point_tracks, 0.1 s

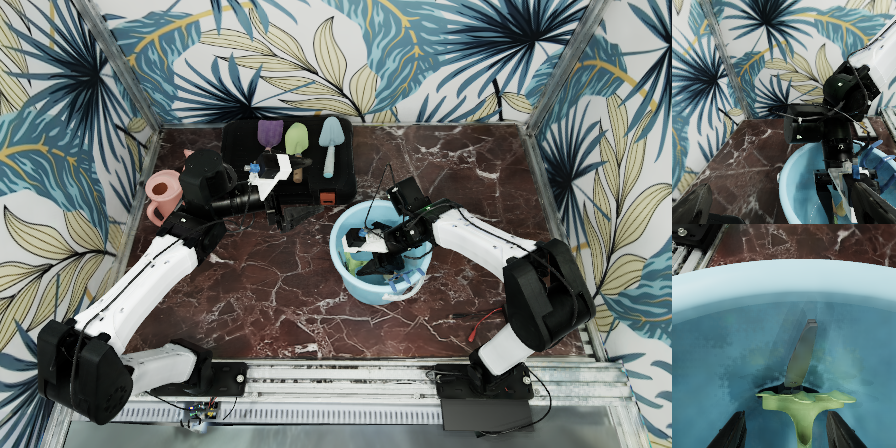R 52 83 898, -70 45 55, -19 -87 46, 52. L -46 -70 732, 96 -20 19, 25 92 -31, 92. Camera 940, -2 -50 -87
0: (402.4, 238.1, 0.832)
1: (363.2, 276.2, 0.882)
2: (356.1, 246.7, 0.914)
10: (244.3, 197.9, 0.709)
11: (318.1, 213.5, 0.714)
12: (303.7, 158.7, 0.749)

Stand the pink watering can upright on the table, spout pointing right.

0: (397.3, 240.3, 0.839)
1: (359.1, 278.5, 0.888)
2: (352.0, 249.3, 0.922)
10: (244.3, 197.8, 0.709)
11: (318.2, 213.7, 0.714)
12: (303.7, 158.4, 0.749)
